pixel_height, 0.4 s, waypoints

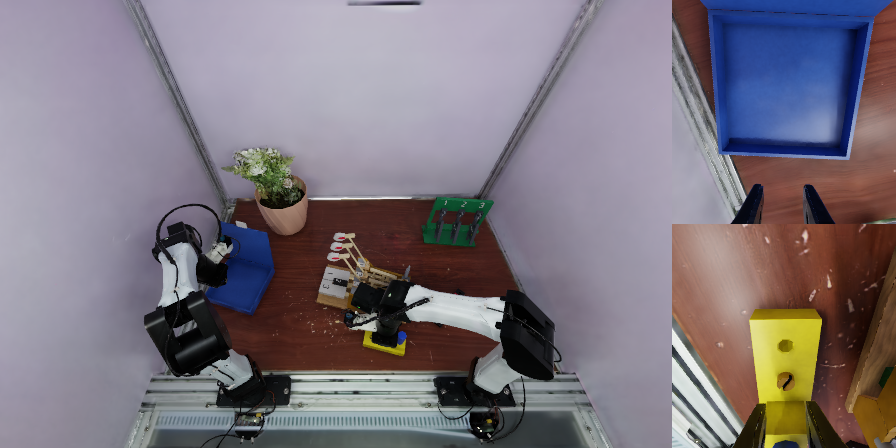R 130 819 256, 1 100 0, 24 0 97, 25. L -369 742 400, 6 98 19, 96 0 -30, 24. Camera 884, -1 77 64, 100 1 0

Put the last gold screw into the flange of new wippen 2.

R382337044501501501501 L220280142500500500501
